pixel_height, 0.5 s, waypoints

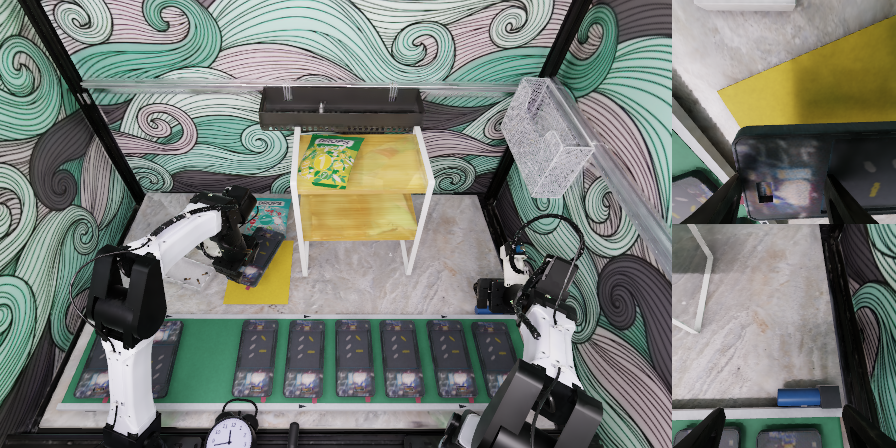R 372 745 445, -1 72 69, 100 1 0, 90. L -228 795 524, 4 100 5, 37 -7 93, 58. Camera 887, 0 76 65, 100 -1 0

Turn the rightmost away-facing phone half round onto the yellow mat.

R497287143500500500499 L250279046499456502460
